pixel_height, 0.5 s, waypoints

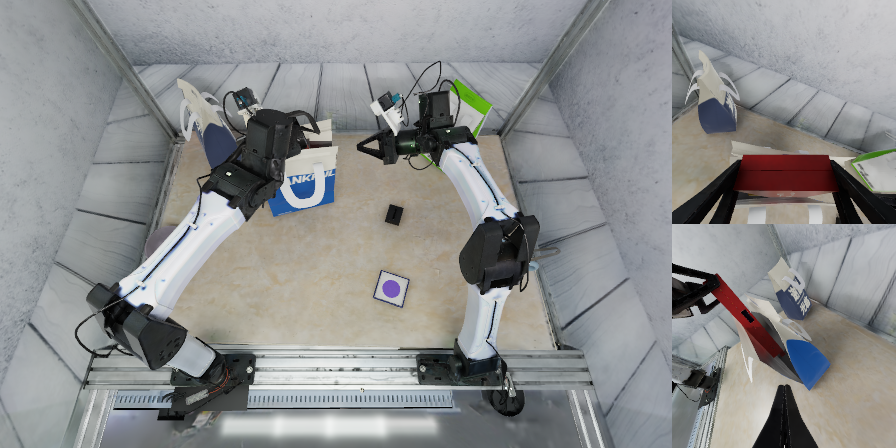R 64 601 494, -92 35 17, 33 48 81, 0. L -135 515 470, -9 40 91, 93 -30 22, 82. Camera 850, 0 90 43, 100 0 0

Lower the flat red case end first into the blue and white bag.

R362147249 L284138301491497525459
